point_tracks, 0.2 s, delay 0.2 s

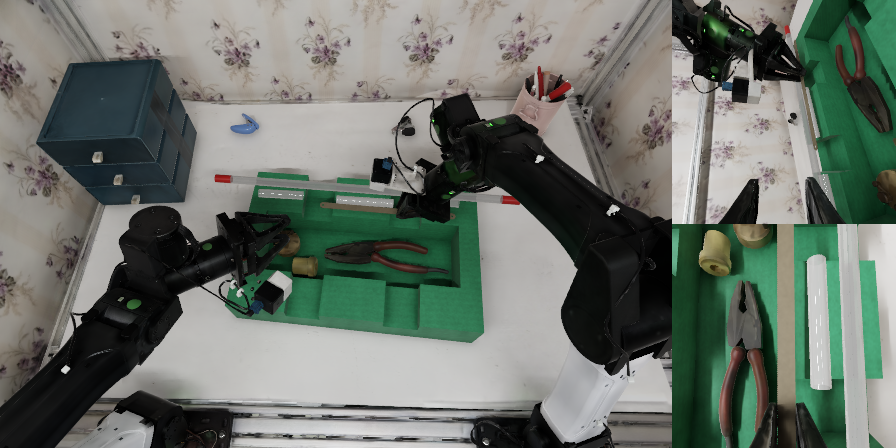R 122 -25 727, -47 37 80, 12 -87 47, 12. L -84 10 611, 81 -34 47, -12 69 71, 30. Camera 748, -4 -47 -88
0: (448.5, 180.0, 0.631)
1: (402.4, 217.6, 0.719)
2: (403.0, 202.9, 0.734)
10: (206.1, 260.8, 0.555)
11: (281.2, 241.2, 0.629)
12: (281.8, 219.2, 0.593)

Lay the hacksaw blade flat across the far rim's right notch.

0: (449.0, 180.9, 0.634)
1: (404.3, 216.3, 0.726)
2: (404.7, 204.7, 0.737)
10: (206.5, 261.1, 0.554)
11: (281.8, 241.7, 0.628)
12: (282.4, 219.6, 0.592)
